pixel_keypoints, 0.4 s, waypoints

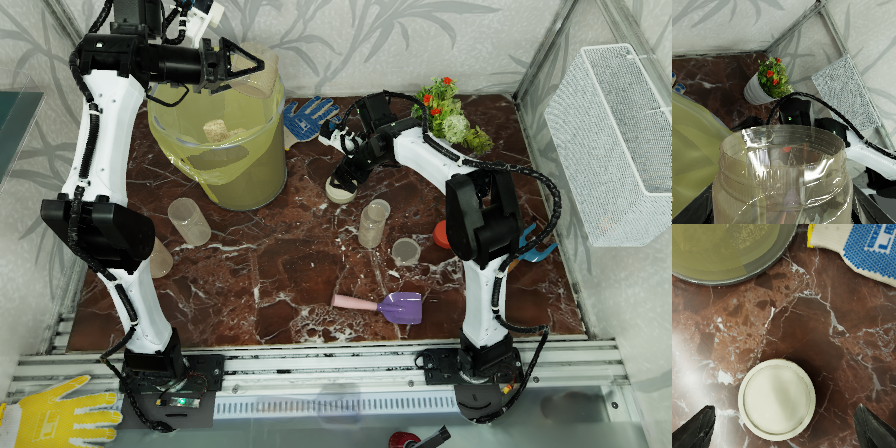R 19 -131 978, -49 16 85, 47 -77 42, 93. L -153 -268 726, 87 -8 48, 49 6 -87, 78. Camera 887, 1 -46 -89

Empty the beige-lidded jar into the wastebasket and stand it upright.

R536394500496446498520391501 L378270480456277492445274443
